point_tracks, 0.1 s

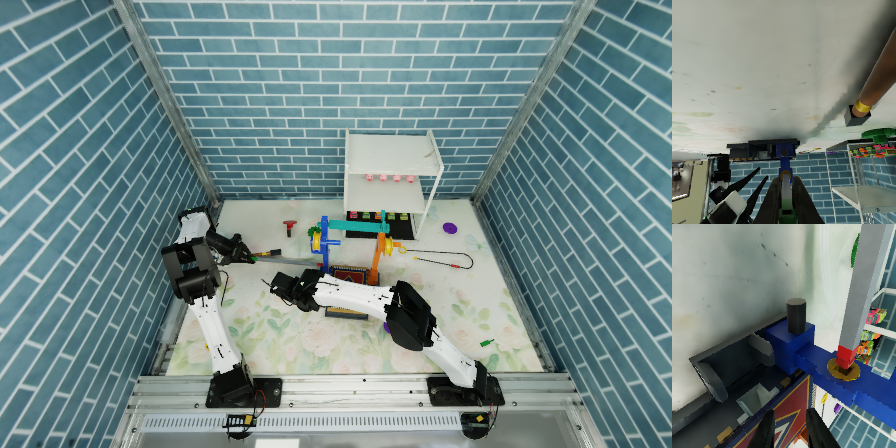R -38 186 895, 21 -6 98, 12 -99 -9, 24. L -289 124 952, 70 49 52, 9 -78 61, 10. Camera 892, 0 -63 -78
0: (313.5, 292.7, 0.778)
1: (323.4, 287.9, 0.897)
2: (324.9, 274.9, 0.894)
10: (220.1, 244.5, 0.889)
11: (253.3, 256.4, 0.961)
12: (250.9, 263.9, 0.942)

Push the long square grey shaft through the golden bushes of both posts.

0: (313.5, 292.7, 0.778)
1: (323.4, 287.9, 0.897)
2: (324.9, 274.8, 0.893)
10: (221.4, 244.6, 0.889)
11: (254.2, 257.7, 0.958)
12: (252.6, 262.7, 0.945)
